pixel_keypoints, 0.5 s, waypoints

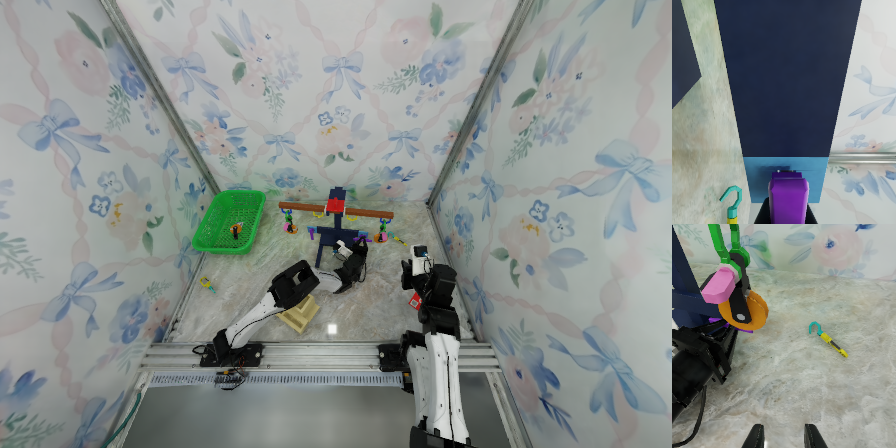R 245 135 757, -15 -43 89, 99 -13 10, 22. L 119 71 987, 28 -75 60, 0 -63 -78, 13. Camera 898, 0 -63 -78

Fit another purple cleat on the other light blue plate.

R588594500564560499577557501 L520554501527520509526523498
